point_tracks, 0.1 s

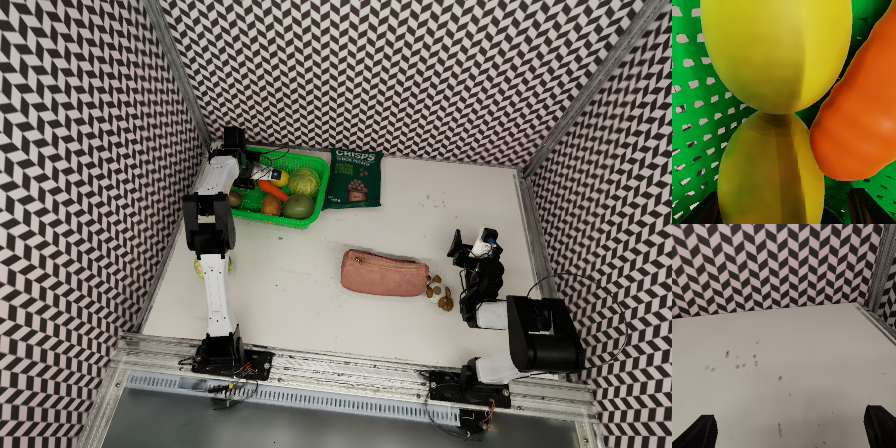R 384 36 988, 18 -75 64, 98 19 -6, 82. L -276 -169 1169, 7 1 100, -17 99 0, 70. Camera 978, 2 -51 -86
0: (476.0, 272.4, 0.911)
1: (454.7, 233.3, 0.991)
2: (491.2, 240.1, 0.985)
10: (240.6, 167.1, 1.049)
11: (250.6, 186.5, 1.169)
12: (255.2, 159.9, 1.169)

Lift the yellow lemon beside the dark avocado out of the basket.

0: (476.0, 272.5, 0.911)
1: (454.8, 233.3, 0.991)
2: (491.2, 240.1, 0.985)
10: (242.3, 166.3, 1.061)
11: (252.3, 185.2, 1.181)
12: (256.7, 158.7, 1.180)
